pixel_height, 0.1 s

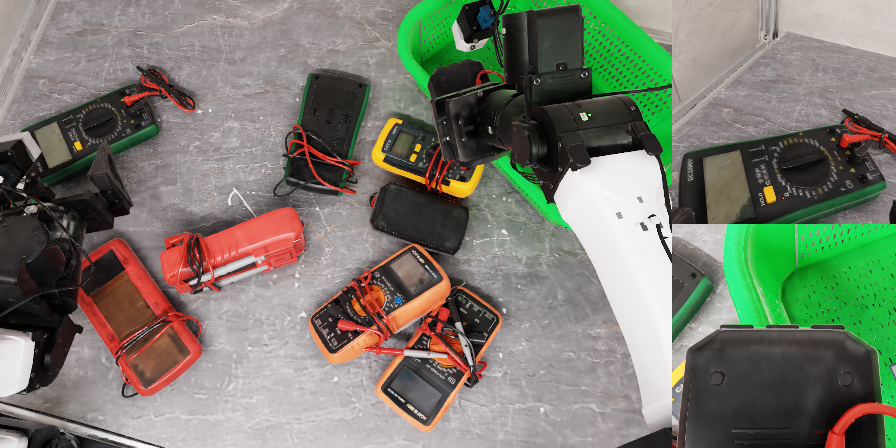R 156 614 320, -16 84 52, 95 -1 31, 67. L -325 660 275, -13 27 95, 98 -9 16, 88. Camera 750, 0 96 29, 100 0 0

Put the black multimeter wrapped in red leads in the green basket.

R473086139504486508495 L067162090
